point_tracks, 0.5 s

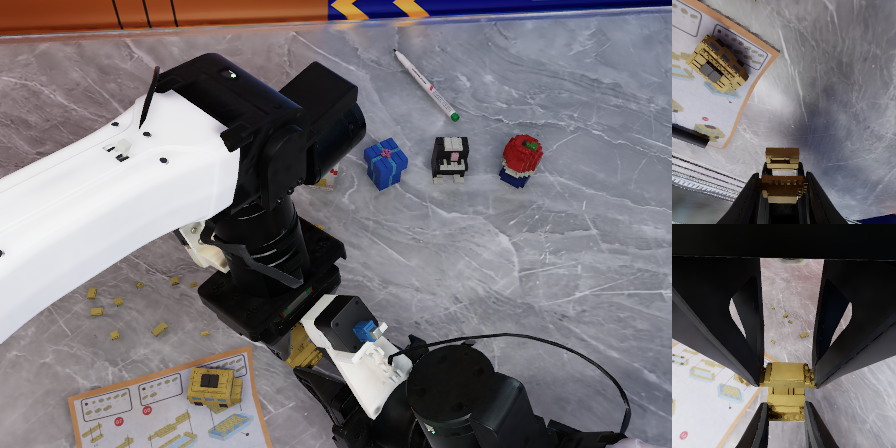R -14 122 654, -71 -27 66, 64 -64 43, 26. L -36 91 643, 14 66 74, 67 -61 42, 34. Camera 703, 2 -54 -84
0: (429.4, 428.1, 0.575)
1: (301.5, 385.8, 0.644)
2: (336.1, 347.2, 0.664)
10: (261.9, 239.8, 0.555)
11: (314.4, 311.0, 0.654)
12: (270.2, 353.9, 0.632)

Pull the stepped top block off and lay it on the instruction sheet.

0: (429.1, 429.5, 0.575)
1: (311.2, 376.0, 0.650)
2: (326.3, 359.0, 0.658)
10: (257.2, 237.0, 0.552)
11: (304.8, 313.3, 0.649)
12: (271.5, 345.8, 0.632)
